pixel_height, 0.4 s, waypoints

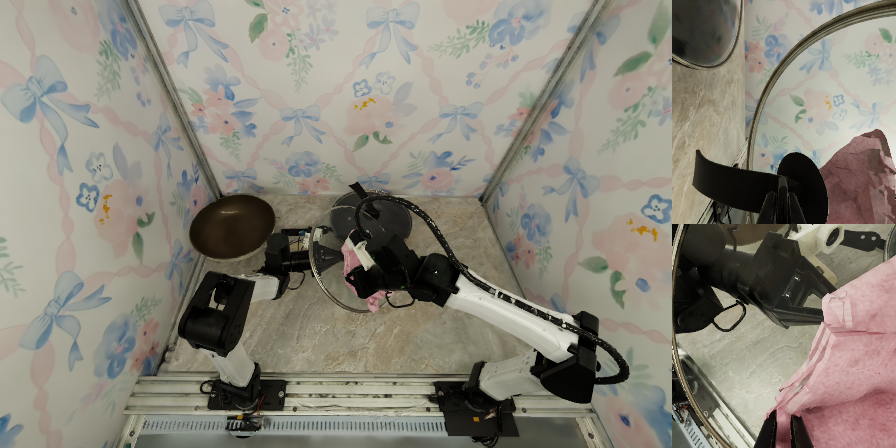R 46 632 341, -58 72 38, 75 30 59, 8. L 19 693 444, 99 3 16, 2 -100 2, 6. Camera 882, 1 77 63, 100 -1 0

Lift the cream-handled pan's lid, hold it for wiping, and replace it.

R351274249500500499492 L340256190500500500494
